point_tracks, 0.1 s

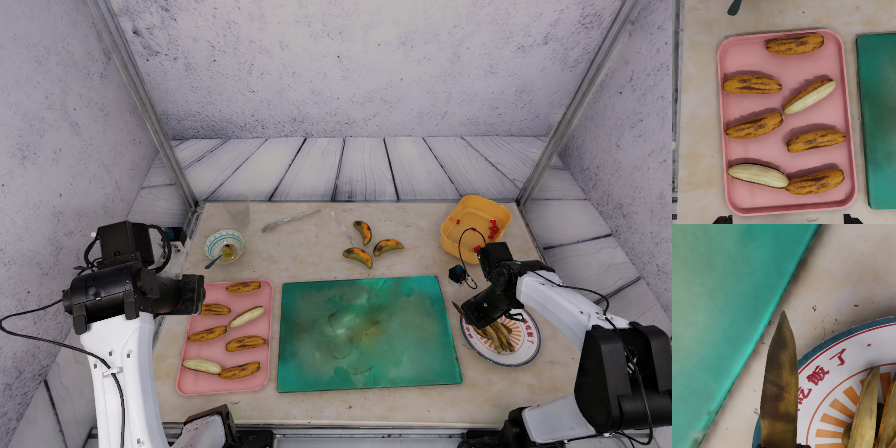R 335 234 866, -10 56 83, 86 -37 35, 9. L -280 134 664, 1 20 98, 100 -1 -1, 45. Camera 888, -1 -66 -75
0: (494.6, 300.4, 0.767)
1: (467.5, 321.4, 0.861)
2: (476.0, 316.0, 0.871)
10: (155.7, 294.2, 0.546)
11: (205.1, 294.6, 0.664)
12: (171.0, 294.9, 0.664)

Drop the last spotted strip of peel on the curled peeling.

0: (526.4, 303.7, 0.762)
1: (495.4, 318.2, 0.865)
2: (504.5, 315.1, 0.870)
10: (155.8, 294.2, 0.546)
11: (205.3, 294.7, 0.664)
12: (171.0, 295.0, 0.664)
